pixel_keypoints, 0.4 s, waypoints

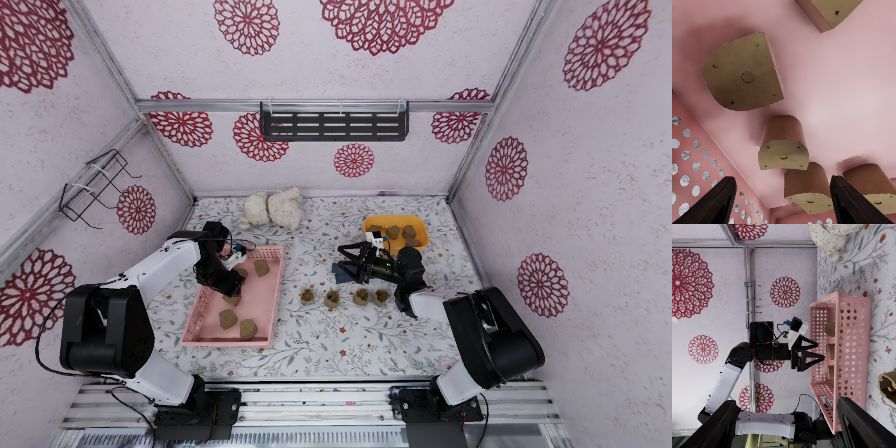R 19 95 709, -94 -25 22, 1 65 76, 71. L -335 201 774, 0 65 76, 92 29 -25, 67. Camera 799, 0 -64 -77

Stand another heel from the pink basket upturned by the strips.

R548568500507535495507563504 L382575533408611528383595530
